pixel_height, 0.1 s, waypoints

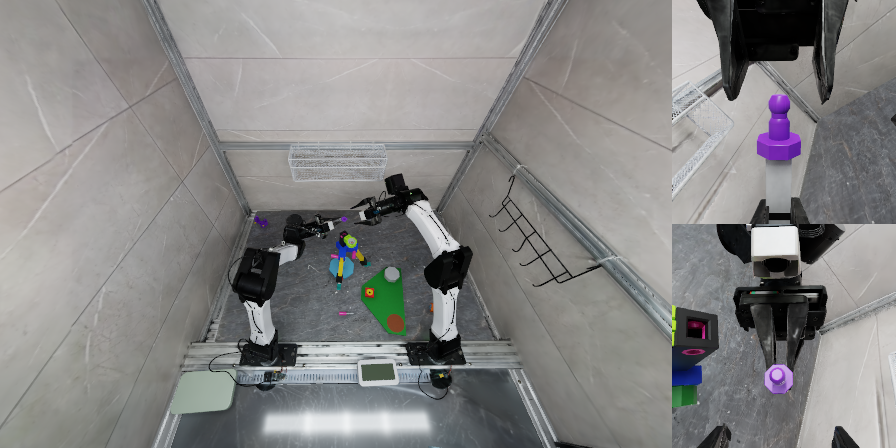R 81 597 550, -90 44 3, -31 -68 66, 60. L 9 644 565, 94 -8 34, 30 70 -65, 12. Camera 910, 0 76 65, 100 0 0

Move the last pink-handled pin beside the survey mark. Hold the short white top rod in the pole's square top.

R356215313500501500501 L337220266497499500488
